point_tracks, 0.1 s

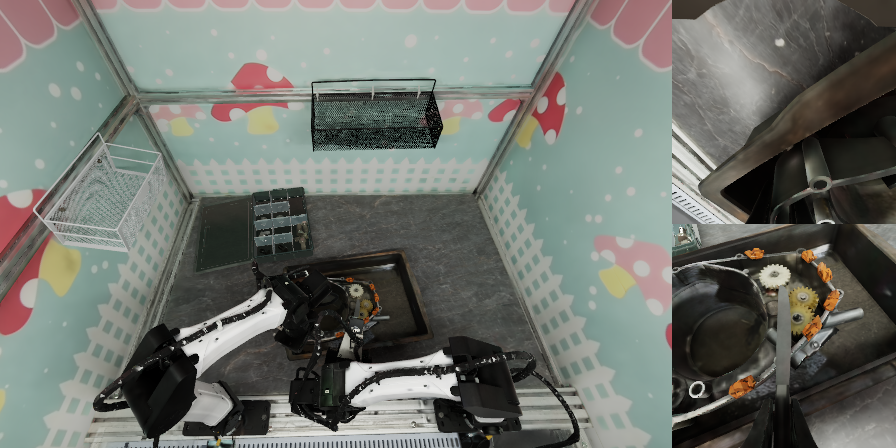R 36 301 751, 14 -19 97, 98 20 -10, 11. L -91 298 785, 3 64 77, 46 -69 56, 8. Camera 886, 1 -62 -79
0: (345.5, 378.2, 0.635)
1: (344.5, 343.5, 0.753)
2: (356.6, 346.4, 0.750)
10: (294.7, 320.4, 0.693)
11: (303.8, 333.8, 0.793)
12: (298.2, 343.6, 0.777)

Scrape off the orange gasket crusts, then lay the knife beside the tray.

0: (360.9, 384.5, 0.632)
1: (359.8, 350.2, 0.750)
2: (367.7, 352.1, 0.748)
10: (294.7, 320.4, 0.693)
11: (303.0, 335.2, 0.791)
12: (299.0, 342.1, 0.780)
